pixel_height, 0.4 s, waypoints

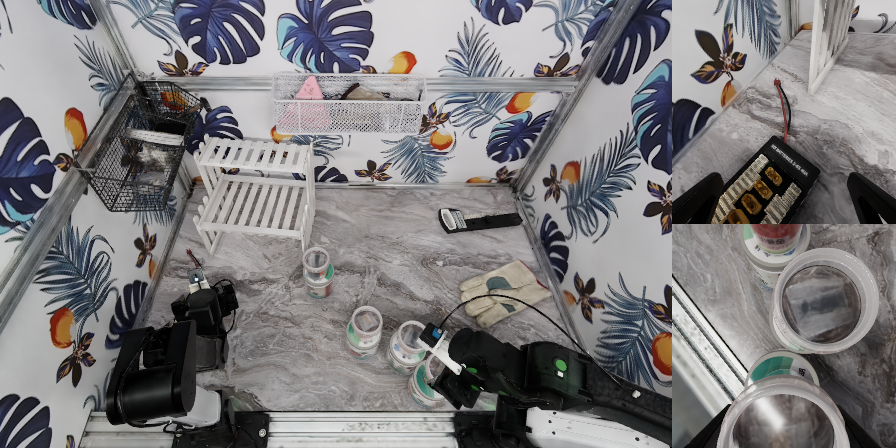R 218 742 210, -36 88 30, 63 0 77, 70. L -344 834 430, -42 43 80, 90 10 42, 94. Camera 892, 0 78 62, 100 0 0

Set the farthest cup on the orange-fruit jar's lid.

R439372138499498500496 L204293059
